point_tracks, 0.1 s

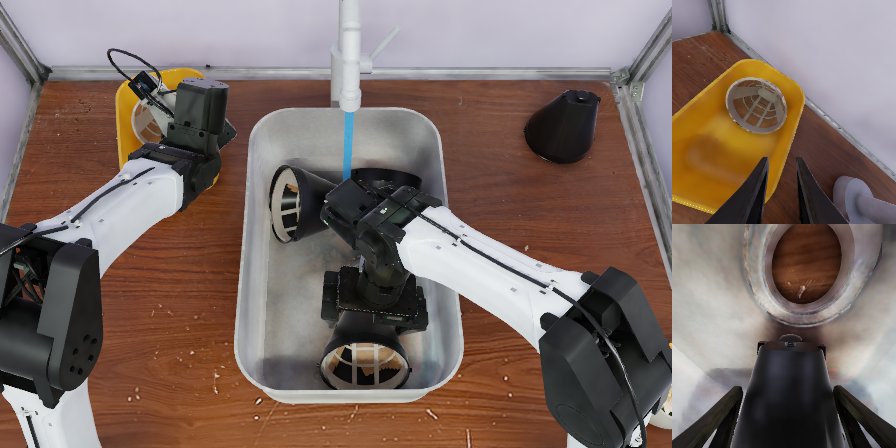R 43 141 796, -14 63 77, 99 13 8, 92. L -221 -155 885, -24 -40 89, 76 -64 -9, 30. Camera 853, 1 -45 -89
0: (383.3, 276.6, 0.704)
1: (326.7, 319.4, 0.792)
2: (405.0, 328.2, 0.800)
10: (196.8, 146.8, 0.779)
11: (207.2, 115.2, 0.883)
12: (183.8, 135.8, 0.888)

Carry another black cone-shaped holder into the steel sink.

0: (383.1, 279.0, 0.704)
1: (328.7, 321.7, 0.794)
2: (407.9, 328.0, 0.801)
10: (202.4, 139.6, 0.810)
11: (204.4, 103.1, 0.907)
12: (183.8, 126.0, 0.914)
